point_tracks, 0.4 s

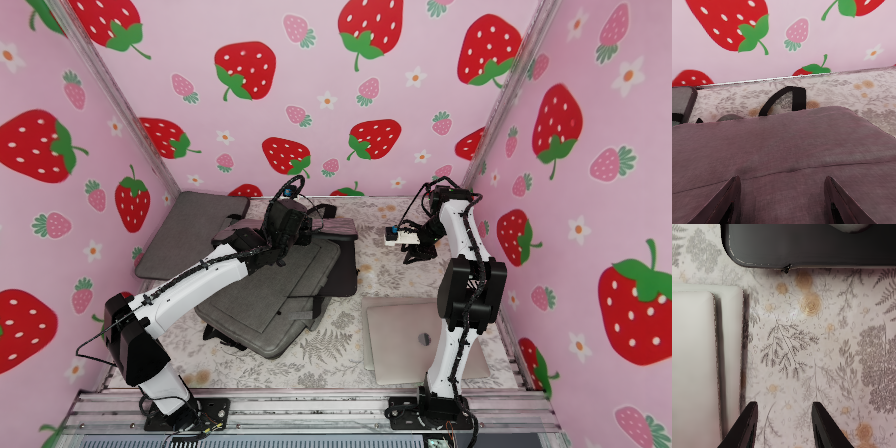R 208 93 862, -40 59 70, -2 -77 63, 41. L -109 -6 800, 11 -30 95, 99 11 -8, 60. Camera 879, -2 -63 -78
0: (431.5, 232.2, 0.778)
1: (407.9, 264.0, 0.843)
2: (404.2, 246.7, 0.882)
10: (284.5, 236.5, 0.686)
11: (310.8, 223.4, 0.797)
12: (282.2, 220.3, 0.803)

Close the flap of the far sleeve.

0: (431.4, 232.2, 0.778)
1: (407.9, 264.2, 0.842)
2: (404.2, 246.6, 0.882)
10: (283.1, 253.9, 0.680)
11: (309.4, 243.7, 0.794)
12: (280.8, 240.9, 0.801)
